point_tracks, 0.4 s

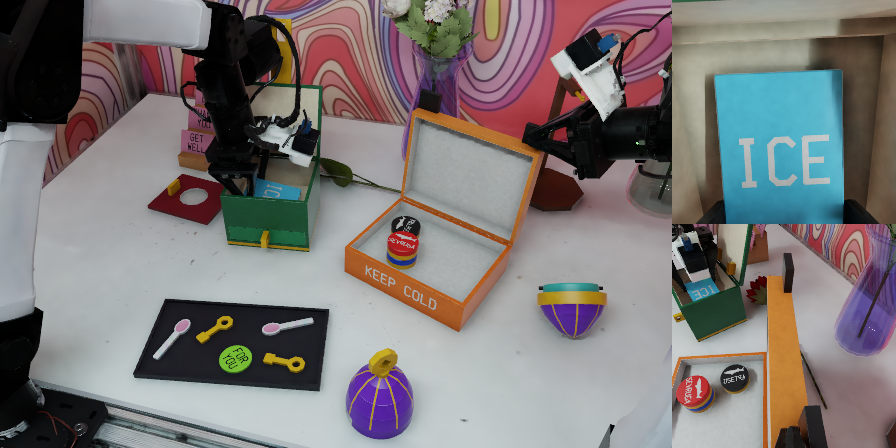R 248 -105 693, -68 -6 73, 66 -48 58, 0. L -125 -56 841, 15 78 61, -17 63 -76, 56. Camera 566, 0 -77 -64
0: (643.3, 133.2, 0.606)
1: (534.0, 141.6, 0.687)
2: (541.4, 135.2, 0.699)
10: (230.6, 114.1, 0.768)
11: (244.4, 201.5, 0.813)
12: (258.7, 172.1, 0.870)

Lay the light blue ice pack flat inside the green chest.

0: (643.3, 133.2, 0.606)
1: (534.0, 141.5, 0.687)
2: (541.4, 135.2, 0.699)
10: (230.5, 113.9, 0.767)
11: (242.4, 204.2, 0.806)
12: (259.1, 170.2, 0.874)
